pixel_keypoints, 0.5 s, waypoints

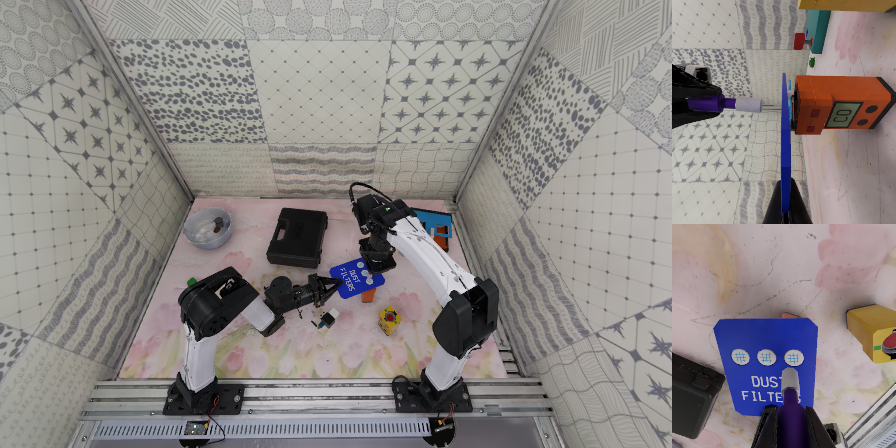R 104 125 787, -4 59 81, 34 77 -54, 20. L 8 180 848, 92 -28 27, -2 65 76, 3. Camera 878, 1 -63 -78

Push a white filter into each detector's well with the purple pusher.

R542536503533561498537573508 L465607494502587489502584497
